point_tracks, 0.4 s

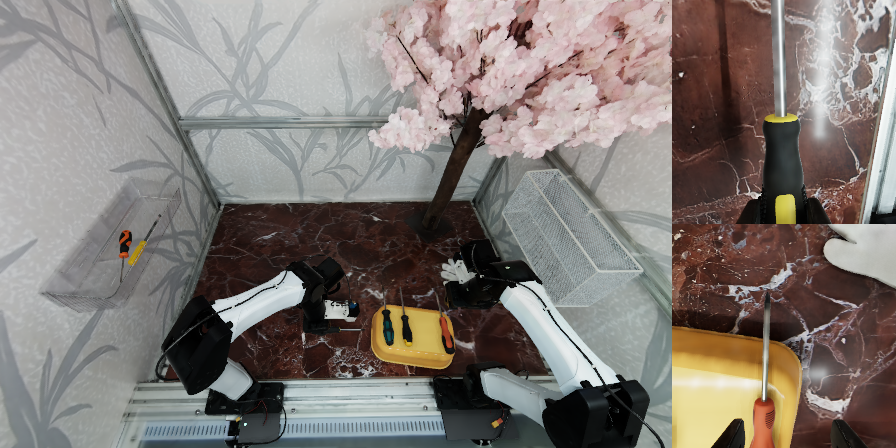R 341 218 777, -3 46 89, 100 2 3, 49. L -40 297 788, 16 74 66, 4 66 -75, 25. Camera 886, 0 -64 -77
0: (477.2, 290.5, 0.670)
1: (444.5, 301.0, 0.776)
2: (468.6, 301.2, 0.777)
10: (313.0, 304.8, 0.709)
11: (322.1, 335.2, 0.771)
12: (322.1, 320.4, 0.805)

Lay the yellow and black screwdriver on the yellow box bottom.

0: (492.4, 272.0, 0.680)
1: (457.7, 276.6, 0.795)
2: (481.6, 276.2, 0.796)
10: (344.4, 294.6, 0.660)
11: (357.4, 320.0, 0.735)
12: (349.6, 311.2, 0.757)
